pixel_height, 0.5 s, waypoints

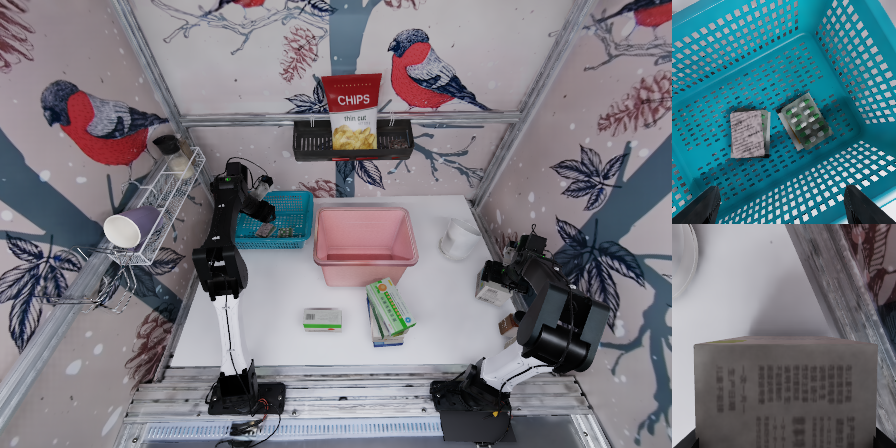R 534 810 445, 15 93 35, 92 0 -40, 75. L -263 718 662, 21 89 41, 88 1 -47, 77. Camera 886, 0 76 65, 100 0 0

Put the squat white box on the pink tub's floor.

R484242247515474509496 L264214168500500500499
